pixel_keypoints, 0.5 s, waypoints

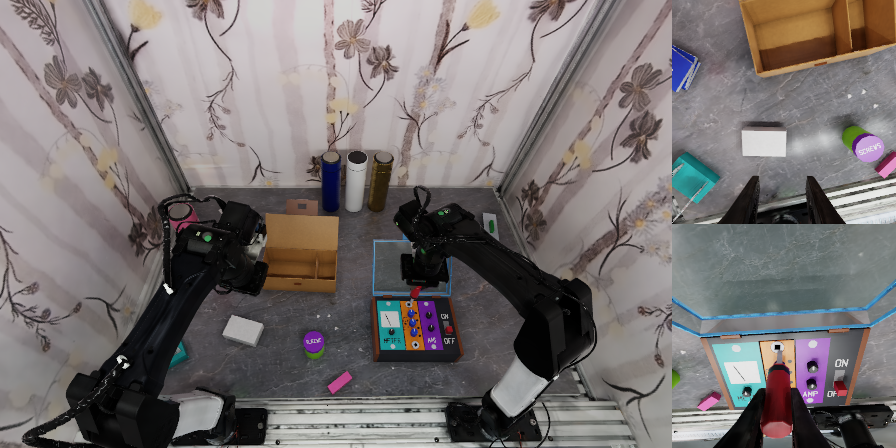R 197 151 815, -1 63 77, 100 6 -3, 20. L -191 134 749, 5 41 91, 97 21 -14, 35. Camera 882, 1 -62 -78

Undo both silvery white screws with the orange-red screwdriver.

R589553510573593509584595509 L399565500428594499404584501
